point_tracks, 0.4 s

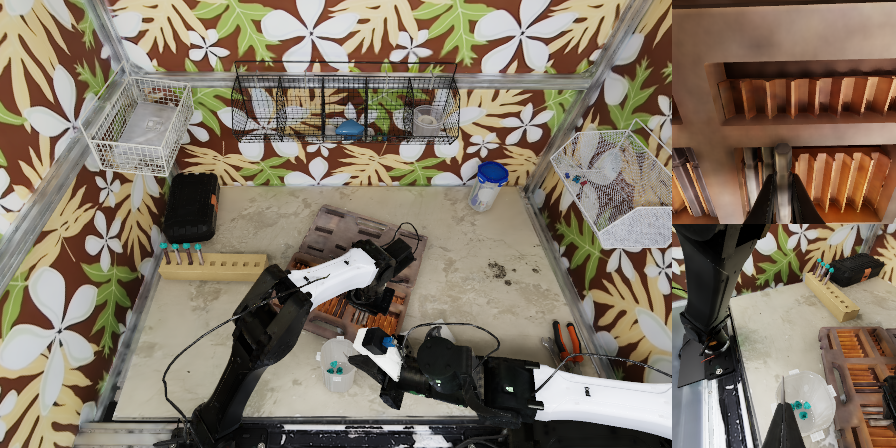R 34 242 648, -85 0 53, 37 -72 59, 2. L 80 212 916, 1 58 81, 92 31 -23, 10. Camera 885, 0 -63 -78
0: (421.6, 376.5, 0.584)
1: (353.3, 367.7, 0.641)
2: (357.5, 355.9, 0.654)
10: (371.2, 288.1, 0.818)
11: (374.0, 311.5, 0.912)
12: (362.4, 307.1, 0.919)

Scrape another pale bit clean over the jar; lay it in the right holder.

0: (421.7, 376.5, 0.584)
1: (353.5, 367.1, 0.642)
2: (357.3, 356.4, 0.653)
10: (370.7, 287.0, 0.804)
11: (373.0, 309.1, 0.900)
12: (365.3, 306.2, 0.905)
